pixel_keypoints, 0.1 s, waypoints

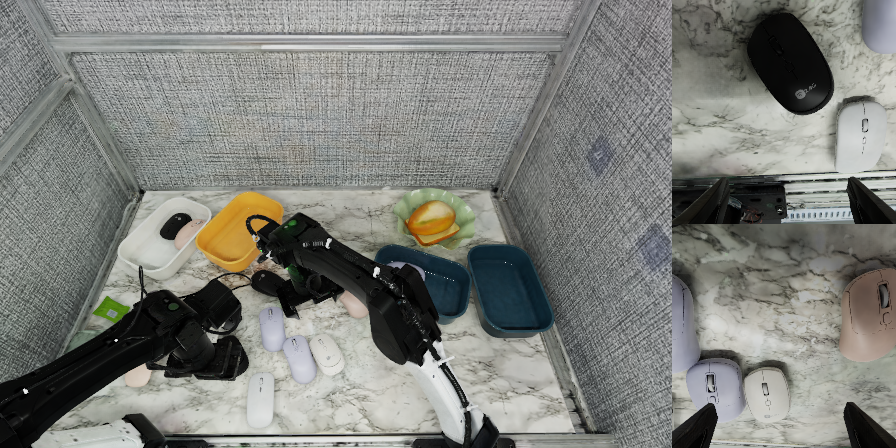R -46 185 867, 14 66 74, 91 -38 17, 87. L -250 297 770, 1 64 77, 100 3 -3, 85. Camera 880, 0 -64 -77

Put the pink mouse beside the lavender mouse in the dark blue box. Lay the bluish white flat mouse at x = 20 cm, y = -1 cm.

R493534565485602550521559566 L407708492446738499390745487
